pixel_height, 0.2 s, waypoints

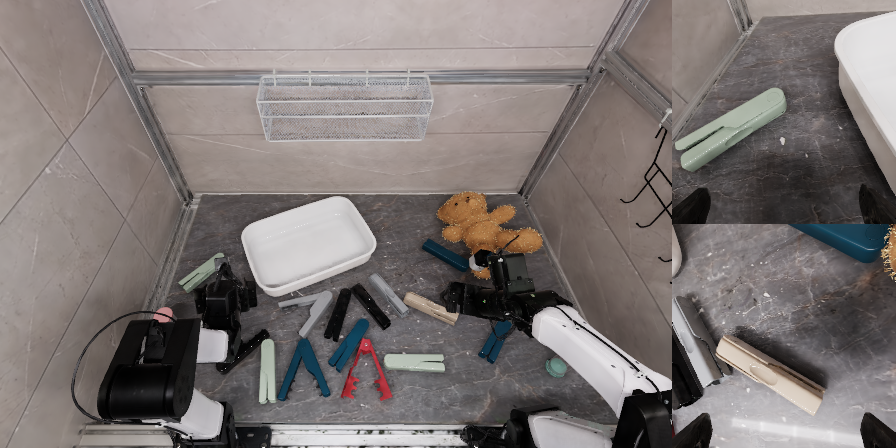R 298 773 400, -25 83 49, 96 29 -2, 91. L -290 808 464, -29 47 83, 96 14 26, 91. Camera 879, 0 77 64, 100 1 0

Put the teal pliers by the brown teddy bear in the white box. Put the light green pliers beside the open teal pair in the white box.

R465303108502506497468 L227286078499500499467
